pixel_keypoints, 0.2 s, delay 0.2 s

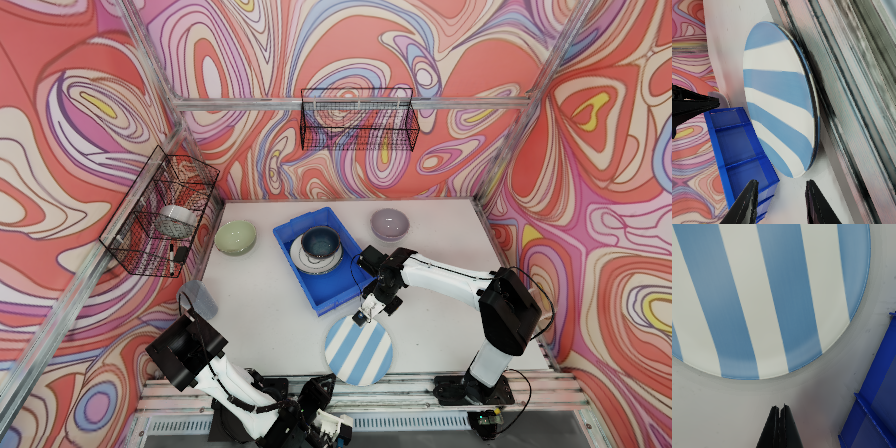R 117 264 834, -17 72 68, -70 -57 43, 0. L -17 415 723, 55 -19 82, -33 85 41, 32. Camera 890, -1 -64 -77

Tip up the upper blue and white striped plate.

R550604509544637512539631512 L464786500491744500497726500
